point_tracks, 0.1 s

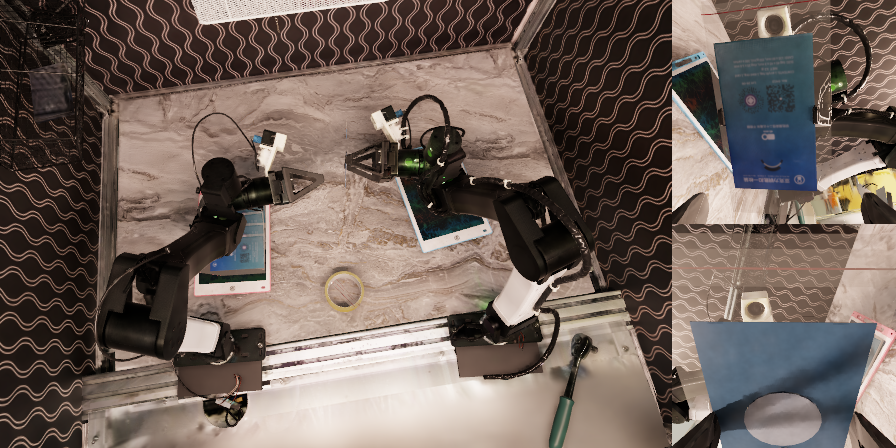R 32 -125 803, -100 -1 1, 1 2 100, 76. L -41 -85 783, 97 -20 11, 12 4 -99, 91. Camera 918, -2 -31 -95
0: (410.3, 163.4, 0.802)
1: (352.2, 158.5, 0.756)
2: (351.1, 166.7, 0.851)
10: (255.5, 192.9, 0.770)
11: (317.4, 179.3, 0.728)
12: (313.6, 183.1, 0.838)

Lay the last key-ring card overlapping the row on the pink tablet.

0: (412.1, 156.5, 0.773)
1: (354.3, 154.2, 0.719)
2: (349.1, 157.6, 0.811)
10: (254.5, 190.7, 0.757)
11: (316.1, 178.4, 0.707)
12: (315.1, 179.3, 0.818)
